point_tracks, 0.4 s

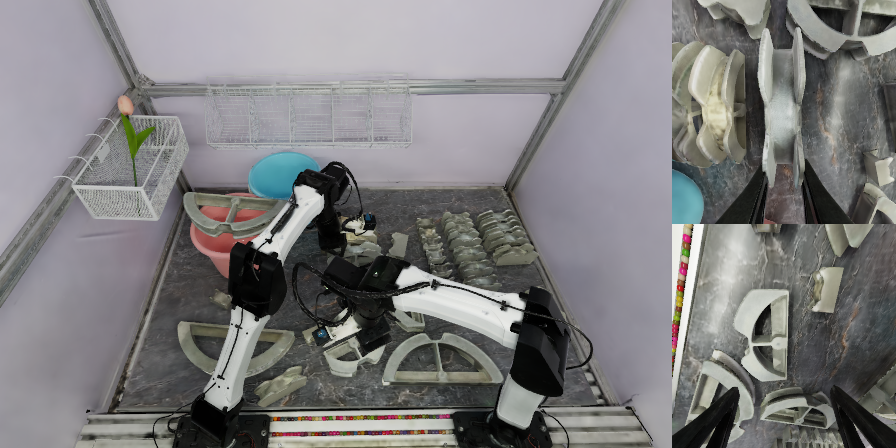R 54 236 771, -9 57 82, -44 -76 48, 86. L 8 67 917, 26 64 72, 9 73 -68, 30. Camera 864, 0 -64 -77
0: (368.7, 308.2, 0.673)
1: (371.1, 349.5, 0.746)
2: (348.7, 307.3, 0.797)
10: (326.6, 220.2, 0.830)
11: (339.8, 256.4, 0.899)
12: (338.0, 241.8, 0.934)

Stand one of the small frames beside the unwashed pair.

0: (361.1, 316.6, 0.690)
1: (368.3, 359.7, 0.754)
2: (347.3, 317.9, 0.814)
10: (323.7, 217.0, 0.839)
11: (335.4, 246.9, 0.925)
12: (335.2, 240.9, 0.937)
